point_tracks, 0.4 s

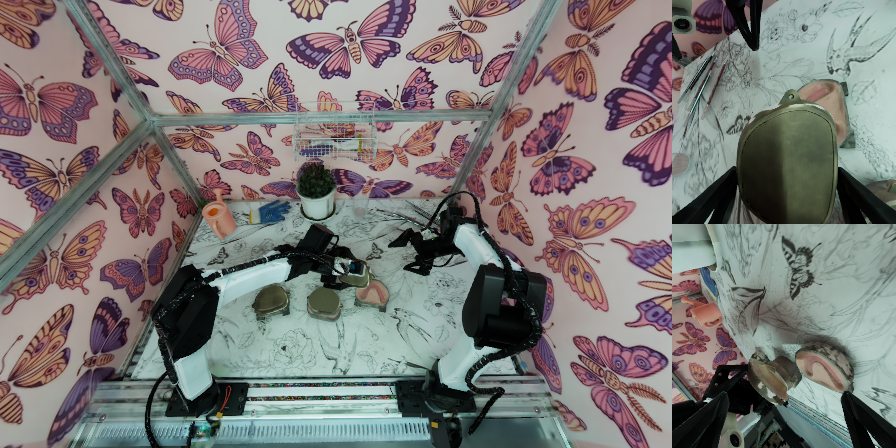R 205 104 765, -69 30 65, 56 79 23, 95. L 46 152 761, 73 32 60, -18 94 -27, 83. Camera 798, -1 -64 -77
0: (436.0, 247.4, 0.687)
1: (390.6, 242.4, 0.752)
2: (408.7, 269.8, 0.778)
10: (321.5, 263.5, 0.689)
11: (347.7, 288.1, 0.747)
12: (353.1, 255.9, 0.775)

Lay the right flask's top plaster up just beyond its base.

0: (423.0, 246.0, 0.693)
1: (377.9, 236.4, 0.736)
2: (389.8, 267.1, 0.770)
10: (307.6, 256.2, 0.695)
11: (342.6, 270.2, 0.747)
12: (345.0, 244.7, 0.748)
